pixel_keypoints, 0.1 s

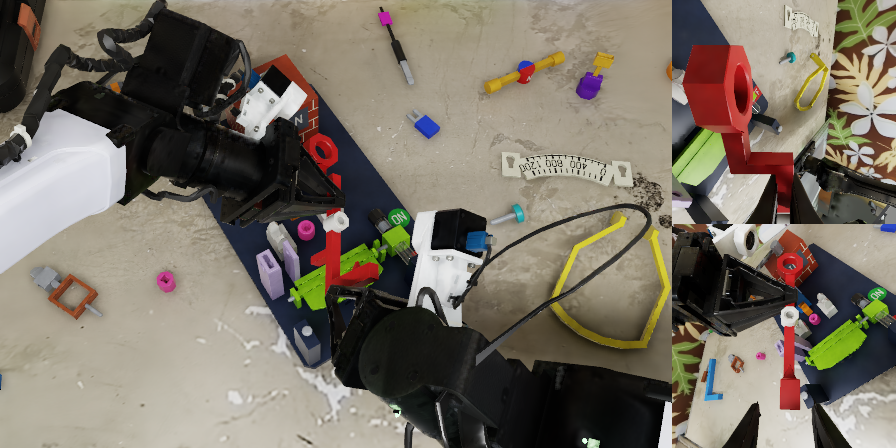R 16 67 567, -46 -36 81, 79 25 56, 40. L -6 -23 640, 81 27 53, 59 -34 -73, 9. Camera 709, 2 -46 -89

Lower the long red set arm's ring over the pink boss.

R598731505490597502549619505 L381404500499457505488469494
